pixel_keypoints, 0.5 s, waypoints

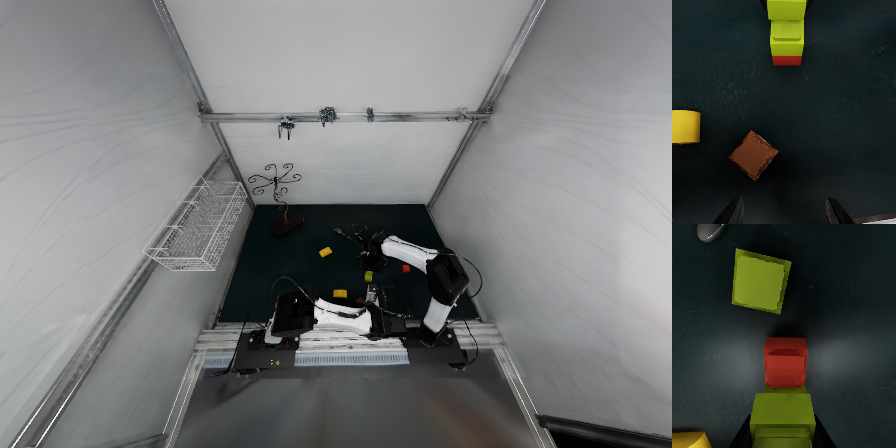R 158 219 888, -3 63 78, 99 14 -7, 31. L 134 342 776, 9 3 100, 99 11 -9, 53. Camera 886, 0 -64 -77

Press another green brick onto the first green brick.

R537553516531572510536572512 L535644500543625499523621501
